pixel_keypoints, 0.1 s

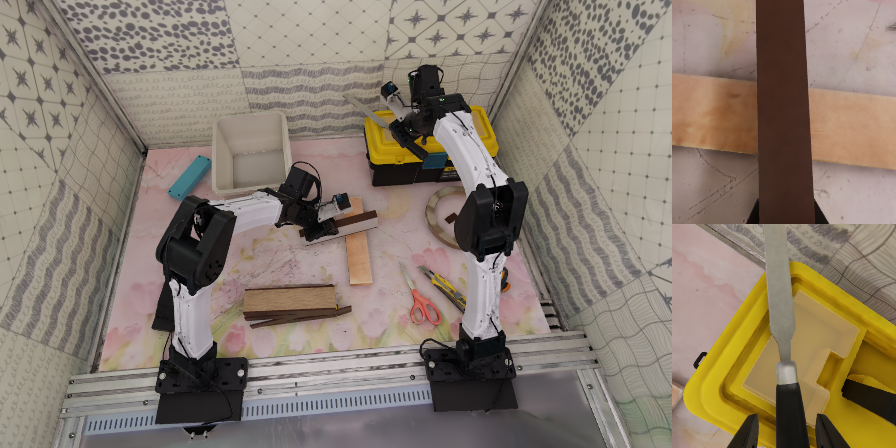R 170 -244 966, -18 -7 98, 80 -59 10, 35. L -8 12 1008, 63 28 73, 22 84 -50, 22. Camera 920, 0 -52 -85

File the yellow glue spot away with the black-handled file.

R582343501552365497569342499 L467487500498511506497502495
